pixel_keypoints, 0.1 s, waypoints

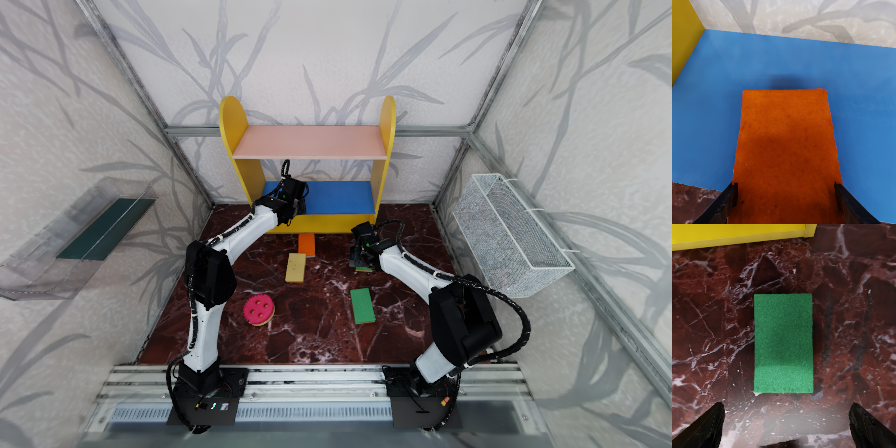R 117 130 810, 4 20 98, 100 7 -6, 88. L -175 -75 868, -14 -16 98, 98 -13 12, 56. Camera 799, 0 -64 -77

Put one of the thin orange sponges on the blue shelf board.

R535549501517550500545554501 L454473496463468495449471497
